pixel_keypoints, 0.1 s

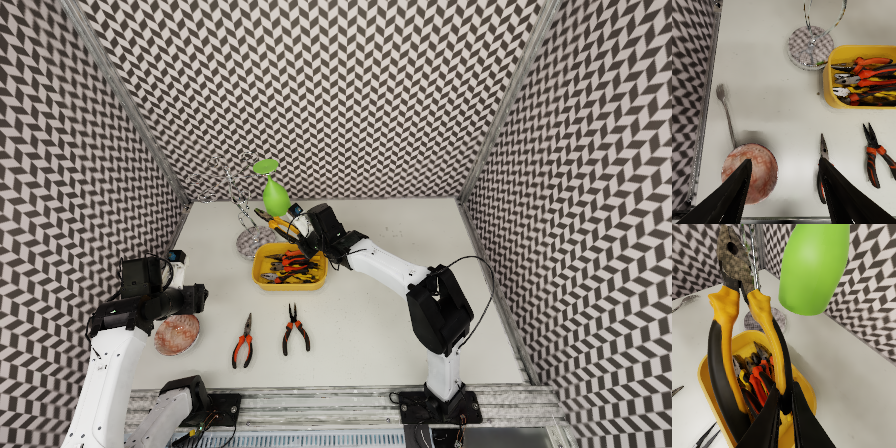R -102 34 864, -55 -8 83, 66 -64 39, 14. L -375 183 745, 0 9 100, 100 -2 0, 66. Camera 869, -1 -64 -77

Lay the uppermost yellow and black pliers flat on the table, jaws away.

R487536485466530497472525490 L329618500375604500339606500
